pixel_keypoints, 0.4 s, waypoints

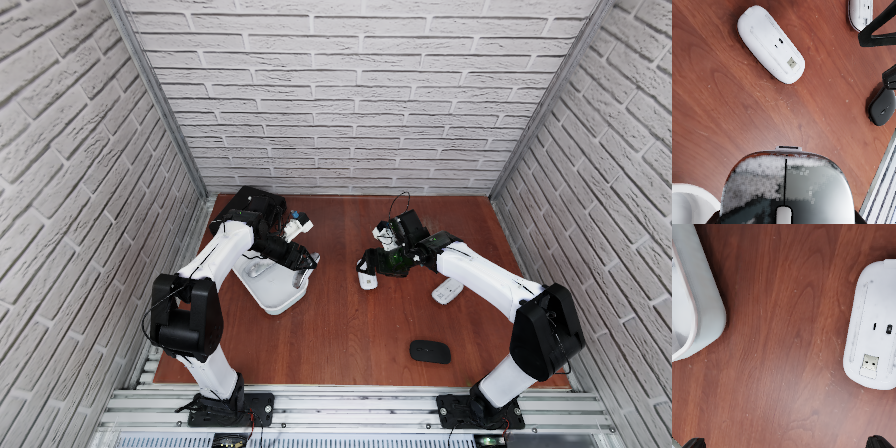R 99 126 846, -56 34 75, 82 16 54, 78. L -81 107 833, 71 43 56, 58 10 -81, 56. Camera 881, 1 -63 -77

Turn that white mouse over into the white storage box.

R550549540520574571554572531 L431533508462576534448561515
